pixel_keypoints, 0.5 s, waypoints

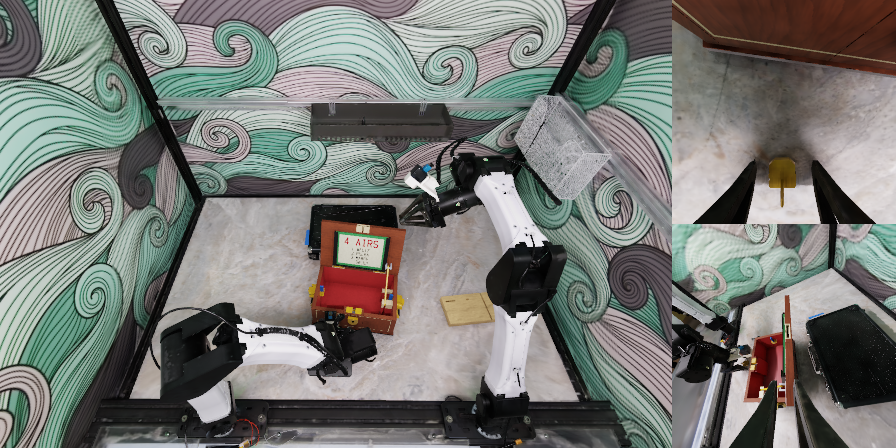R 171 -13 800, -88 34 34, 15 -48 87, 18. L -13 356 824, 1 44 90, 100 1 -1, 56. Camera 871, 0 -65 -76

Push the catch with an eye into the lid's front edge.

R616466500568499496568486504 L494702501499706501491706500
